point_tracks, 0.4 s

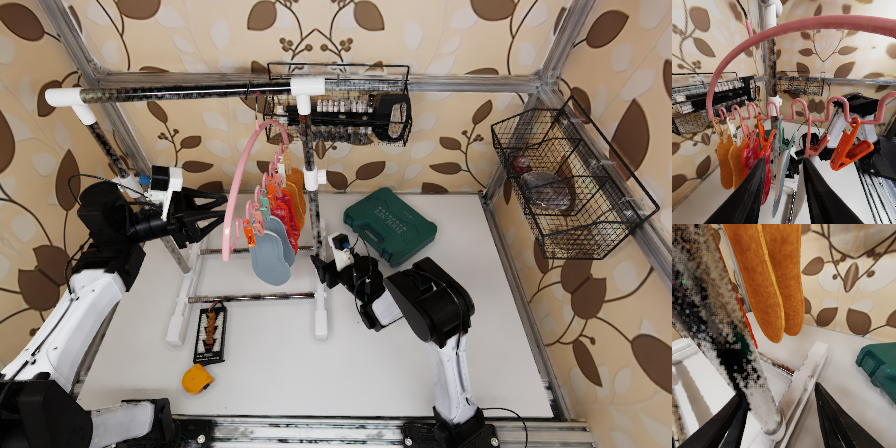R -32 79 955, -63 -51 59, 78 -42 47, 65. L -216 -31 663, 95 -25 20, 32 73 -61, 40. Camera 887, 0 -64 -77
0: (353.3, 279.6, 0.884)
1: (311.6, 260.3, 0.936)
2: (336.4, 246.1, 0.975)
10: (154.1, 223.5, 0.639)
11: (223.2, 219.1, 0.645)
12: (219.3, 196.8, 0.681)

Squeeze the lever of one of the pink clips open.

0: (360.3, 297.9, 0.827)
1: (310.4, 279.5, 0.870)
2: (345.3, 255.0, 0.916)
10: (158.2, 222.7, 0.639)
11: (226.7, 220.5, 0.640)
12: (224.7, 199.2, 0.680)
